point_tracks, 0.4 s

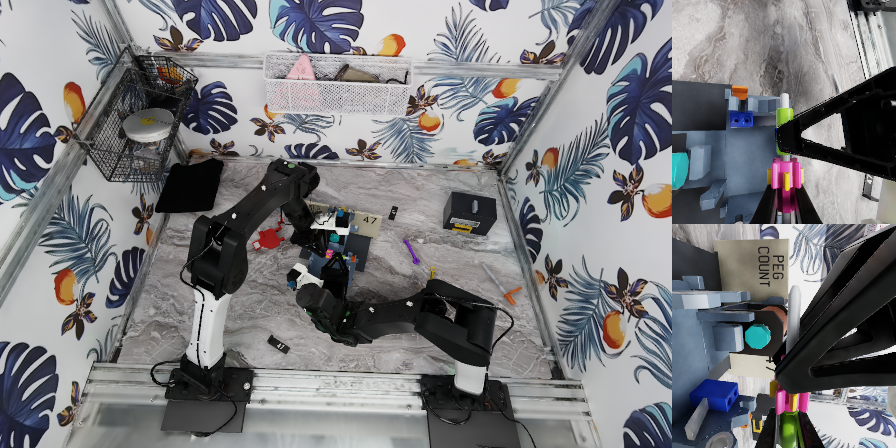R 4 89 898, 12 -72 69, 5 -69 -73, 13. L -36 70 903, 44 76 48, -21 60 -77, 10. Camera 936, 2 -56 -83
0: (331.6, 299.1, 0.815)
1: (337.2, 262.7, 0.910)
2: (338.0, 254.8, 0.886)
10: (299.6, 215.1, 0.846)
11: (320.7, 255.0, 0.891)
12: (323.5, 247.2, 0.915)

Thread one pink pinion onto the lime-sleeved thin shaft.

0: (333.6, 299.2, 0.815)
1: (337.3, 262.6, 0.909)
2: (338.1, 254.6, 0.885)
10: (299.6, 215.0, 0.846)
11: (321.1, 254.2, 0.894)
12: (323.4, 247.8, 0.913)
